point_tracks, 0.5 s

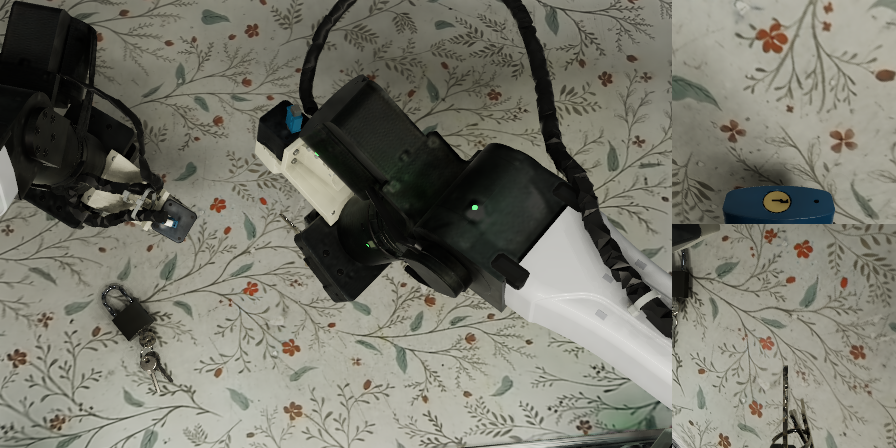R -17 16 627, -48 14 86, 65 -60 47, 1. L -226 -46 723, 5 9 99, -50 86 -5, 38. Camera 760, 3 -16 -99
0: (392.0, 222.7, 0.523)
1: (308.3, 250.1, 0.622)
2: (324.4, 235.4, 0.632)
10: (60.2, 156.0, 0.604)
11: (96.8, 202.5, 0.722)
12: (126.5, 153.5, 0.725)

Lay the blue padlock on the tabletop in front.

0: (391.9, 222.8, 0.523)
1: (308.5, 250.0, 0.622)
2: (323.7, 236.0, 0.631)
10: (62.3, 190.3, 0.576)
11: (146.1, 171.2, 0.688)
12: (154.4, 154.6, 0.679)
